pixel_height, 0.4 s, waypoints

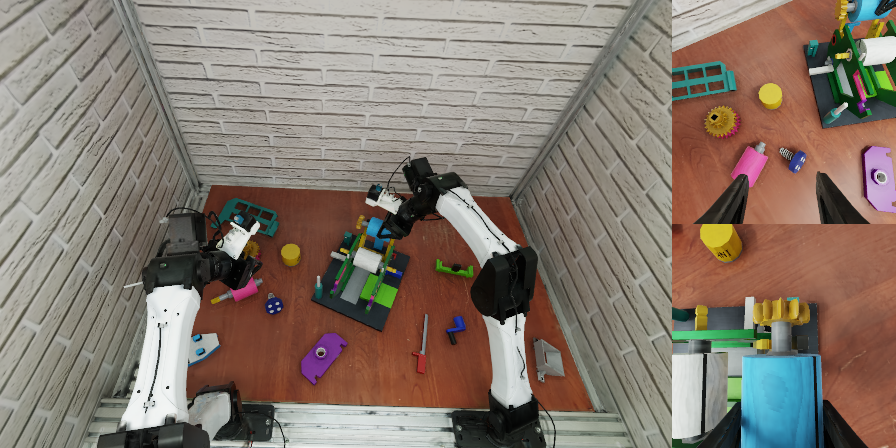R 162 749 569, -49 86 14, 42 9 91, 53. L -173 656 400, 38 73 57, 84 0 -55, 49. Camera 905, 3 79 61, 100 -4 0

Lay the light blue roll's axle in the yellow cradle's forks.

R383231149496499503489 L249260249500500500501
